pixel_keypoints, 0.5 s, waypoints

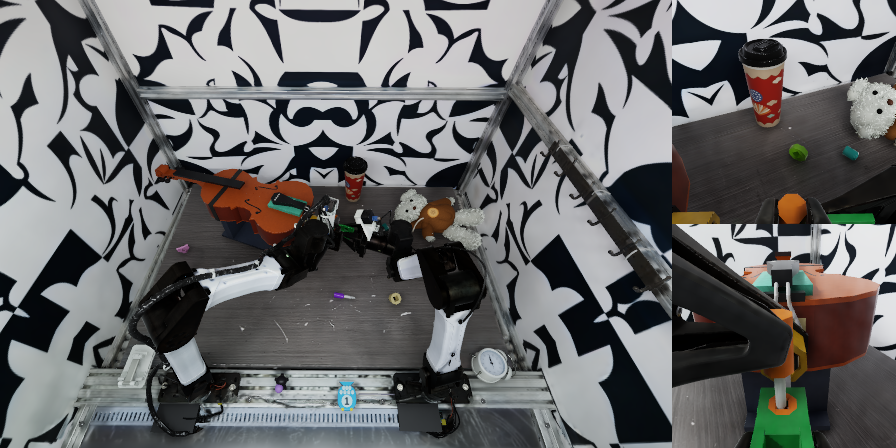R 16 21 904, -93 -29 21, 36 -72 59, 24. L -5 -13 859, 35 -55 76, 93 31 -21, 12. Camera 897, 1 -61 -79

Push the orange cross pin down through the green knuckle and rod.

R542528499504514506506507490 L483537525501503527495500523
